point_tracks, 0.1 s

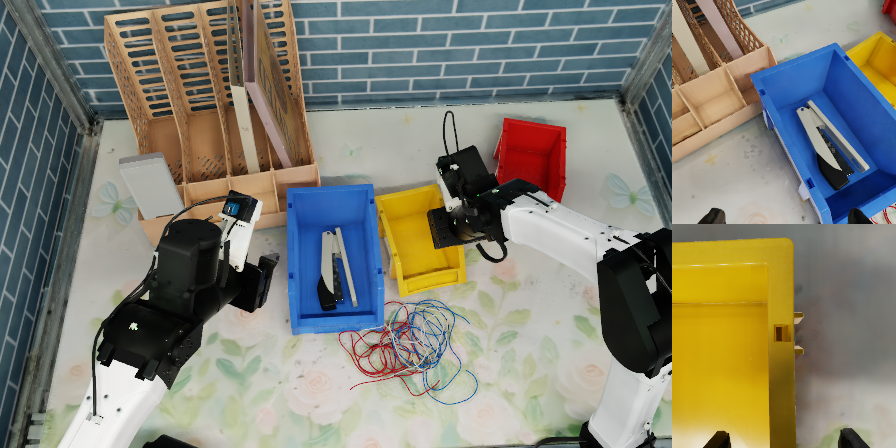R 201 8 1062, -9 11 99, 97 -21 11, 50. L -115 40 841, 33 -32 89, 92 34 -22, 56. Camera 979, -1 -52 -85
0: (471.5, 220.1, 0.944)
1: (431.2, 232.6, 1.058)
2: (469.1, 224.2, 1.066)
10: (209.0, 288.9, 0.734)
11: (277.9, 262.5, 0.832)
12: (229.2, 243.5, 0.849)

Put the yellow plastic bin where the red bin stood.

0: (469.1, 218.8, 0.952)
1: (429.2, 230.1, 1.067)
2: (466.9, 221.9, 1.075)
10: (209.0, 288.8, 0.734)
11: (278.0, 262.5, 0.832)
12: (229.1, 243.4, 0.849)
